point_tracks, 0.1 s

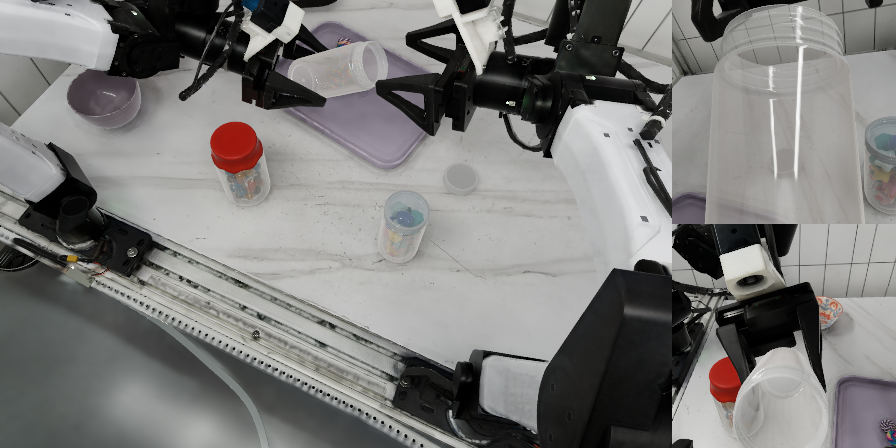R 73 -176 540, -88 -29 38, 45 -78 44, 81. L -17 -182 617, 95 30 12, -27 93 -25, 54. Camera 681, 0 -45 -89
0: (512.8, 84.0, 0.494)
1: (383.7, 94.4, 0.518)
2: (419.2, 36.6, 0.562)
10: (229.6, 46.4, 0.603)
11: (314.1, 104.7, 0.608)
12: (330.2, 54.4, 0.626)

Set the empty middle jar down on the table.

0: (513.2, 83.2, 0.492)
1: (383.0, 93.7, 0.512)
2: (418.1, 32.7, 0.556)
10: (229.3, 47.2, 0.604)
11: (314.1, 103.8, 0.609)
12: (329.3, 56.7, 0.626)
